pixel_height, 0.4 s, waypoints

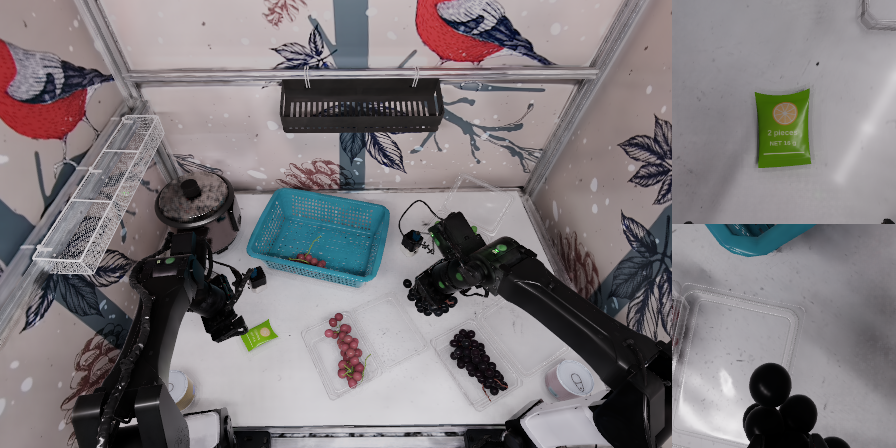R 180 702 395, -30 91 29, 78 6 62, 18. L -221 735 350, 29 94 16, 48 0 -88, 76. Camera 885, -1 77 64, 100 1 0

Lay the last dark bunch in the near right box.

R476343139505552502484 L237315146501498500499
